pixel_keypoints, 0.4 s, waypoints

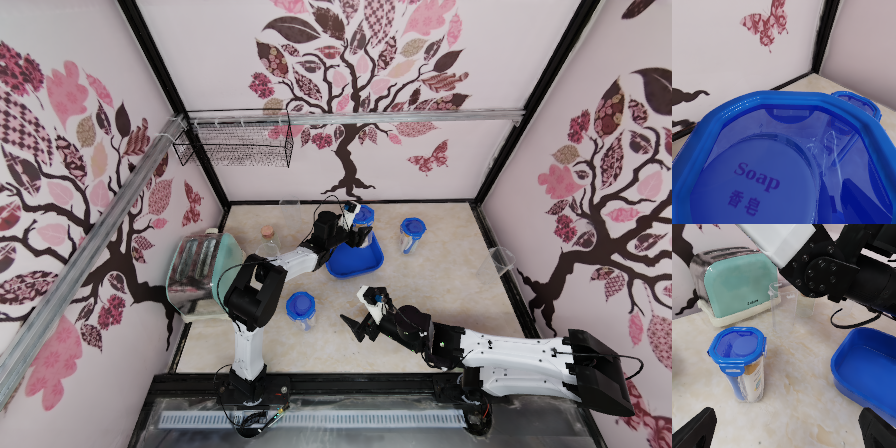R 50 215 728, -76 -28 59, 61 -63 48, 91. L 89 1 939, 73 -33 59, 67 49 -56, 68. Camera 910, -2 -63 -77

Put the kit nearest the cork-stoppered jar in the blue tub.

R524678567477674567503624569 L500509550529498561519487532
